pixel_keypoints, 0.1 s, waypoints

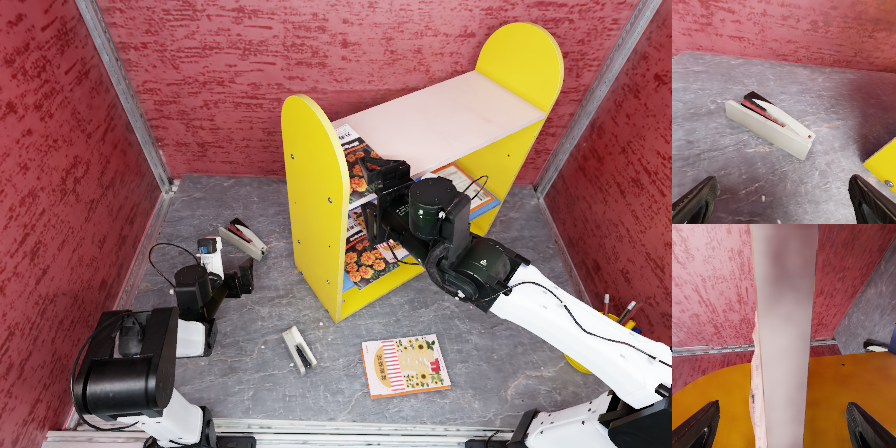R 52 -65 664, -48 -56 67, 6 74 66, 87. L -251 92 929, 13 -51 85, 99 -1 -16, 88. Camera 871, 2 -64 -77

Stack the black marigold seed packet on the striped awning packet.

R574500498531399495532479501 L375608500
